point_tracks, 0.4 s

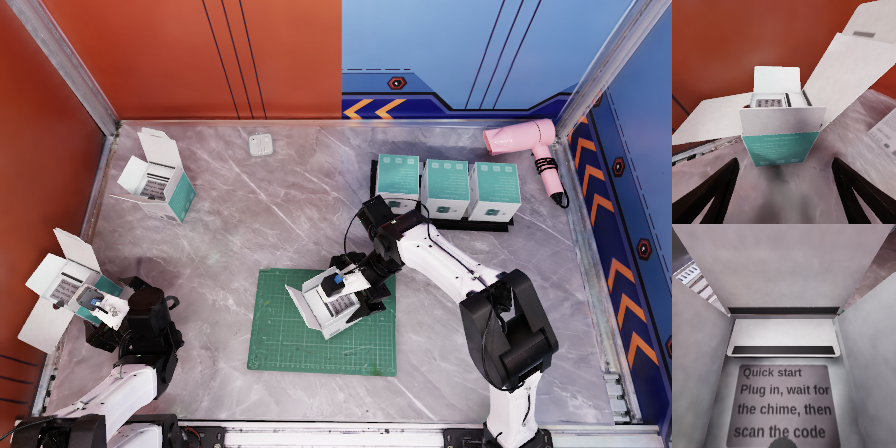R 9 151 904, -61 62 49, -50 -78 37, 84. L -449 154 887, -82 -30 50, 49 -81 32, 93. Camera 950, -1 -44 -90
0: (380.1, 265.0, 0.845)
1: (353.8, 322.2, 0.885)
2: (327.6, 278.0, 0.923)
10: (143.6, 328.1, 0.827)
11: (125.1, 278.3, 0.905)
12: (87.1, 328.2, 0.868)

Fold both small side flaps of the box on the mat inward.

0: (392.9, 262.4, 0.840)
1: (364.2, 320.3, 0.880)
2: (338.0, 270.5, 0.922)
10: (143.6, 328.0, 0.827)
11: (125.2, 278.1, 0.905)
12: (87.1, 328.2, 0.868)
